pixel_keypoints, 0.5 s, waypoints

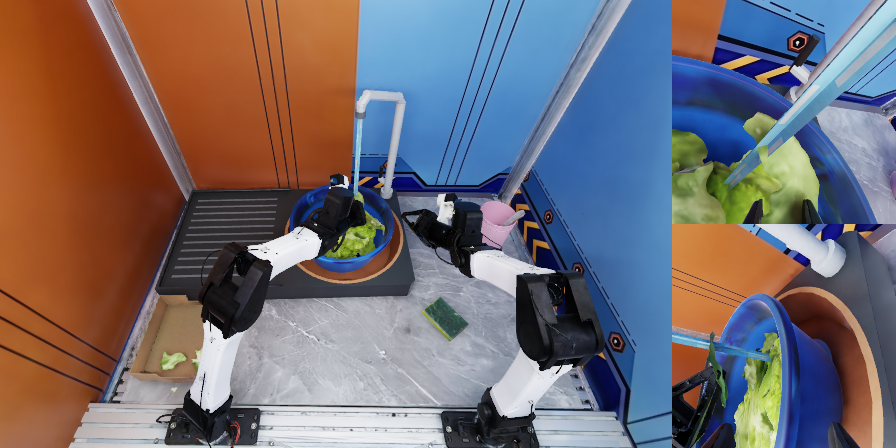R 210 -8 914, -57 -33 76, 58 50 65, 51. L 61 -49 945, 42 -34 84, 86 -14 -48, 20. Camera 860, 0 -65 -76

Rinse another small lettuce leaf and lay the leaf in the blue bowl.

R608518500567485497580506503 L502507534528492532508493539
